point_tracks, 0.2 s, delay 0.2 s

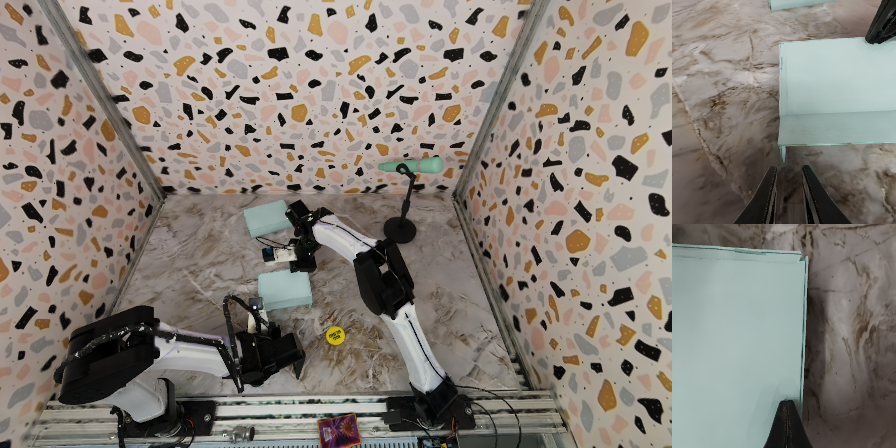R -128 139 942, -40 63 66, -24 -77 59, 0. L -201 270 842, -18 -24 95, 98 -12 16, 18. Camera 858, 1 -66 -75
0: (307.3, 246.4, 0.862)
1: (294.4, 272.2, 0.936)
2: (293.4, 266.6, 0.948)
10: (260.2, 350.7, 0.728)
11: (269.4, 321.7, 0.845)
12: (255.4, 324.1, 0.839)

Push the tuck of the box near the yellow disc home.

0: (307.4, 247.3, 0.863)
1: (295.0, 273.7, 0.936)
2: (294.0, 268.1, 0.948)
10: (258.7, 357.4, 0.697)
11: (267.9, 325.2, 0.814)
12: (253.2, 328.0, 0.807)
